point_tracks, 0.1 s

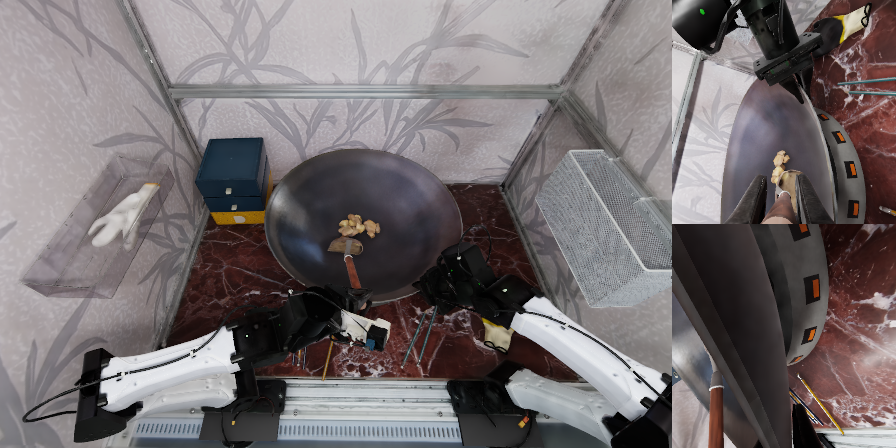R 207 160 777, -45 13 88, 37 93 5, 6. L 63 157 648, 76 -19 63, -4 94 33, 19. Camera 881, -1 -60 -80
0: (455.4, 290.1, 0.670)
1: (416.0, 282.5, 0.776)
2: (419.6, 291.8, 0.777)
10: (321.3, 320.5, 0.573)
11: (365.4, 306.3, 0.655)
12: (366.7, 290.4, 0.642)

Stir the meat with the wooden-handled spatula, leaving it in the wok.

0: (455.4, 290.1, 0.671)
1: (416.4, 283.5, 0.776)
2: (419.2, 290.7, 0.777)
10: (321.2, 316.7, 0.603)
11: (363.6, 298.4, 0.681)
12: (364.4, 290.8, 0.673)
